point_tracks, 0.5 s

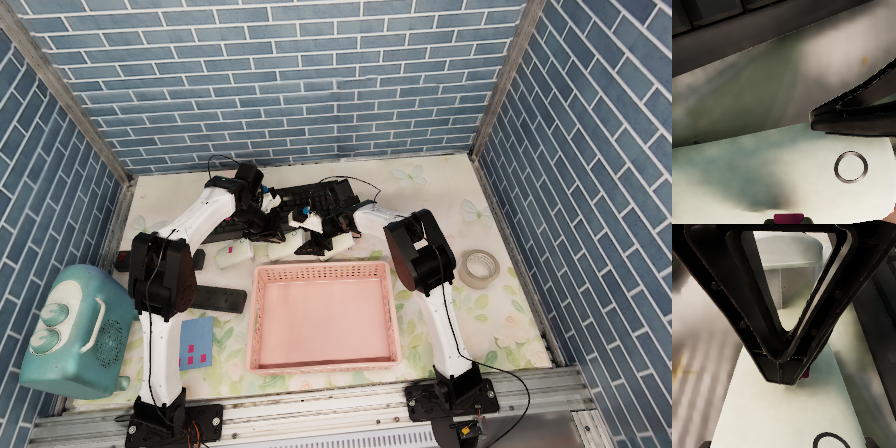R -103 48 1011, -85 37 37, -11 -81 57, 65. L -152 40 988, 47 48 74, 88 -19 -44, 11. Camera 904, -1 -57 -82
0: (335.6, 225.2, 0.967)
1: (299.4, 254.4, 0.986)
2: (297.9, 228.7, 1.035)
10: (251.5, 216.8, 0.899)
11: (284.6, 237.7, 0.982)
12: (275.3, 239.6, 0.995)

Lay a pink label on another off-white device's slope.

0: (335.7, 225.2, 0.967)
1: (299.3, 253.4, 0.988)
2: (298.0, 229.6, 1.033)
10: (254.7, 219.9, 0.911)
11: (286.2, 240.4, 0.995)
12: (277.7, 242.3, 1.007)
